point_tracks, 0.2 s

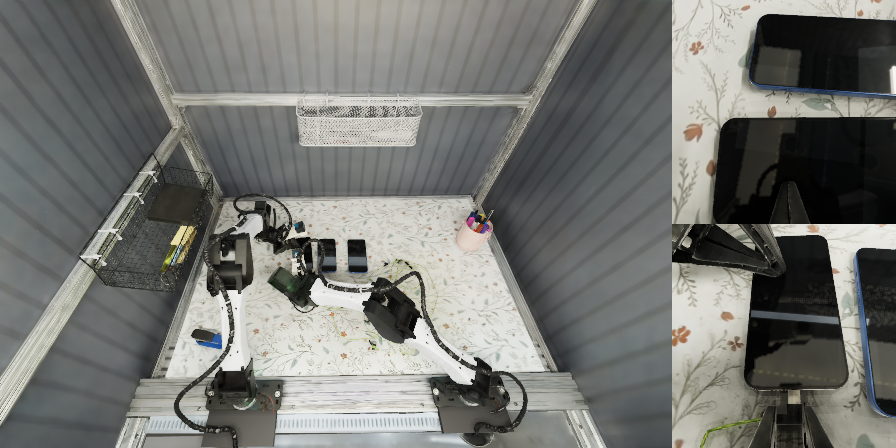R -120 182 986, -6 -16 98, 99 -12 5, 18. L -151 87 1055, 66 38 65, 13 79 -60, 0. Camera 894, -1 -63 -77
0: (300.4, 287.6, 0.868)
1: (297.3, 275.3, 0.985)
2: (307.8, 273.9, 0.987)
10: (271.7, 235.4, 0.977)
11: (297.0, 248.7, 1.049)
12: (296.8, 244.3, 1.061)

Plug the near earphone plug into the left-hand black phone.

0: (300.9, 287.2, 0.867)
1: (300.9, 274.7, 0.986)
2: (306.5, 273.9, 0.986)
10: (271.6, 236.7, 0.977)
11: (296.5, 250.7, 1.049)
12: (296.3, 246.3, 1.061)
